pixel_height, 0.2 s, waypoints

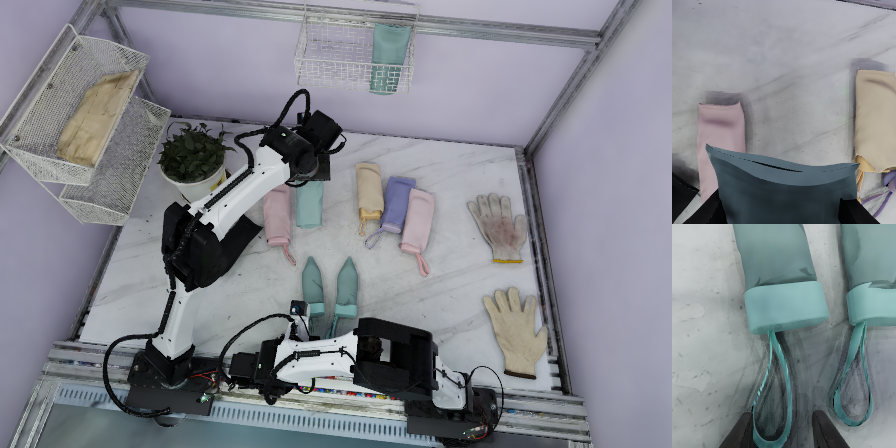R -41 967 228, 21 81 55, 98 -17 -12, 35. L -46 802 594, 1 86 51, 100 -3 3, 54. Camera 991, 2 87 49, 100 -3 0

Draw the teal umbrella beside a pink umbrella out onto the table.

R307340046501500500501 L310155239529506499488
